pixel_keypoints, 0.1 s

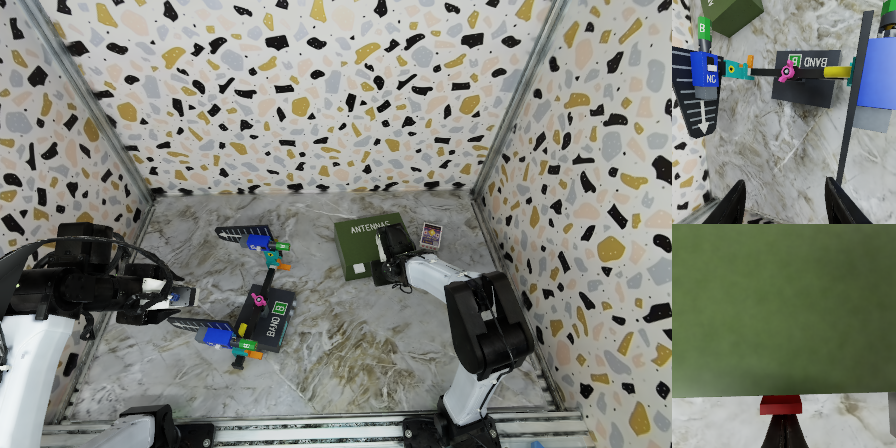R 137 136 960, -8 20 98, 98 -16 12, 0. L -312 136 662, 38 21 90, -5 98 -20, 53. Camera 884, 0 -64 -77

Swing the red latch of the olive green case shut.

R559561495544566496551564496 L281603500337632501343579499
